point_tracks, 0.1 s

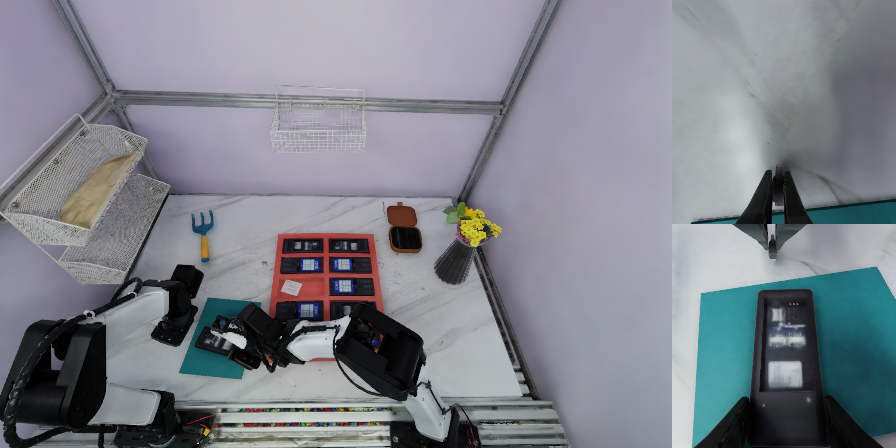R -257 318 823, -70 32 64, 25 -73 64, 55. L -427 288 833, -39 57 72, 21 -71 67, 9. Camera 862, 3 -65 -76
0: (263.1, 341.8, 0.747)
1: (231.2, 359.8, 0.799)
2: (244.1, 332.1, 0.847)
10: (176.0, 316.5, 0.746)
11: (177.9, 327.5, 0.843)
12: (171.9, 337.7, 0.824)

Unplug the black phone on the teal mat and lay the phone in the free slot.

0: (263.4, 341.0, 0.740)
1: (233.4, 356.8, 0.799)
2: (243.8, 334.5, 0.837)
10: (172.7, 312.2, 0.739)
11: (178.2, 325.2, 0.836)
12: (173.9, 332.3, 0.823)
